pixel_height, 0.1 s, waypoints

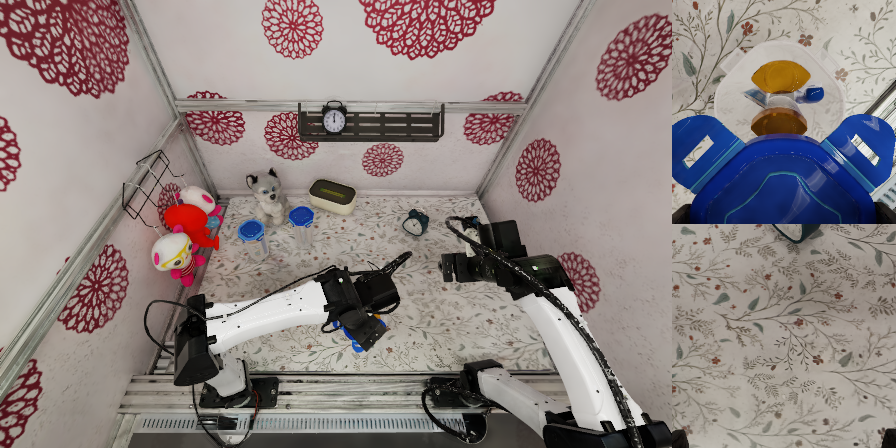R 321 616 379, -5 82 57, 100 0 9, 92. L 60 692 255, 19 97 17, 66 0 -75, 85. Camera 879, 0 77 64, 100 0 0

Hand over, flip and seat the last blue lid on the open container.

R460265261499499501501 L367316184500500500489
